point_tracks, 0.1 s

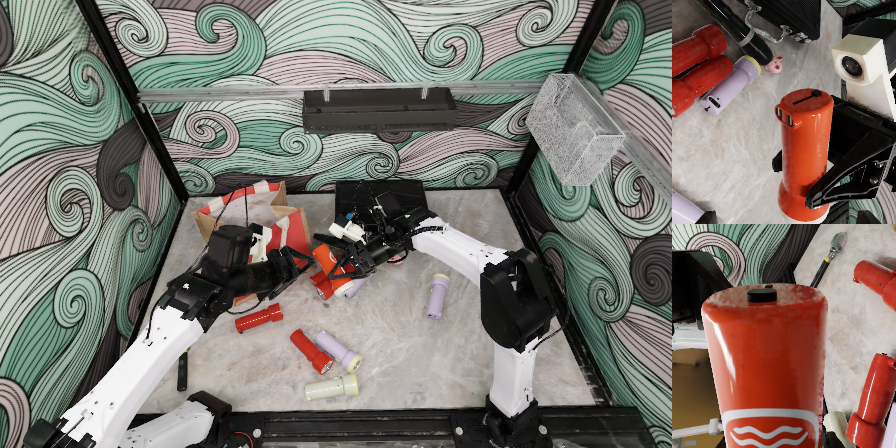R -2 115 785, -87 50 -1, 14 26 96, 39. L -76 97 746, 68 -4 73, 59 -56 -58, 65. Camera 879, -3 -66 -75
0: (381.9, 248.7, 0.787)
1: (333.2, 274.2, 0.757)
2: (336.9, 277.4, 0.813)
10: (251.4, 278.7, 0.658)
11: (311.2, 260.0, 0.722)
12: (289.6, 279.7, 0.771)

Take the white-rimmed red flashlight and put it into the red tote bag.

0: (377.8, 243.3, 0.792)
1: (329.2, 266.4, 0.763)
2: (330.6, 269.7, 0.800)
10: (249.6, 275.4, 0.648)
11: (310.2, 252.7, 0.708)
12: (289.1, 272.0, 0.762)
